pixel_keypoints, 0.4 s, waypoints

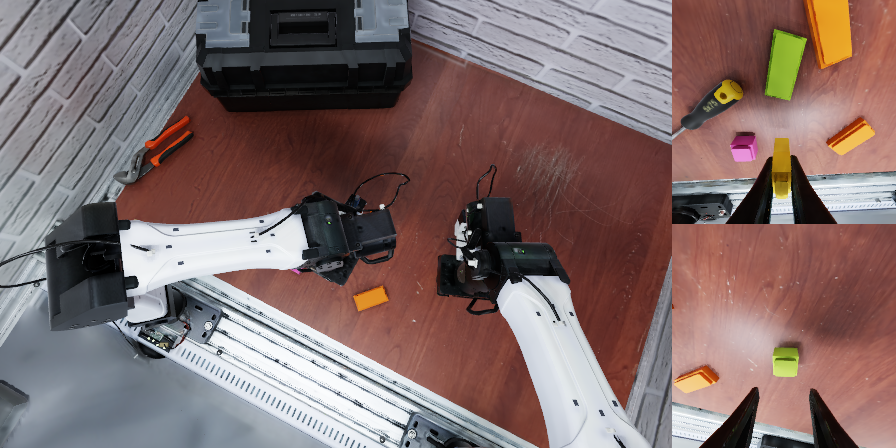R 223 106 681, 0 23 97, 100 9 -3, 49. L -15 70 686, 1 23 97, 87 48 -12, 15. Camera 754, -1 -22 -97

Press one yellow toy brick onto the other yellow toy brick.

R642576500598582500638587500 L492549547497565540488559537
